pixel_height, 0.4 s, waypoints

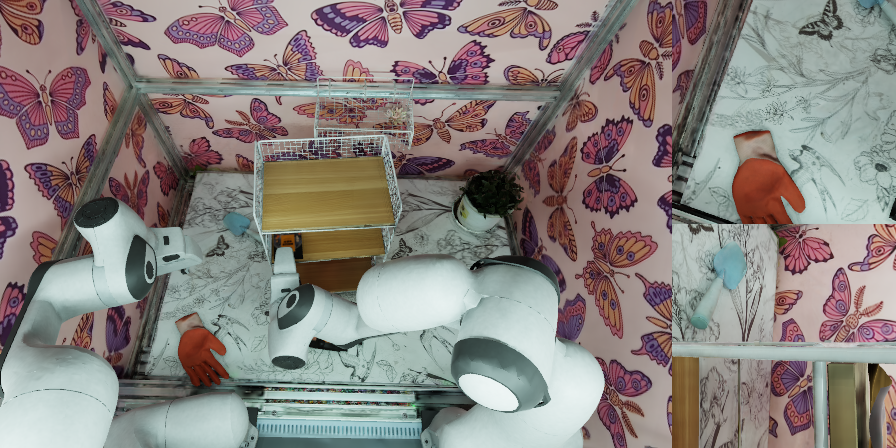R -114 907 386, -9 38 92, -3 -93 38, 77. L -386 815 319, 0 100 0, 95 0 31, 78. Camera 1133, 1 87 49, 100 -1 0

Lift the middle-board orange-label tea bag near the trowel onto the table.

R289273217499502500501 L164275318
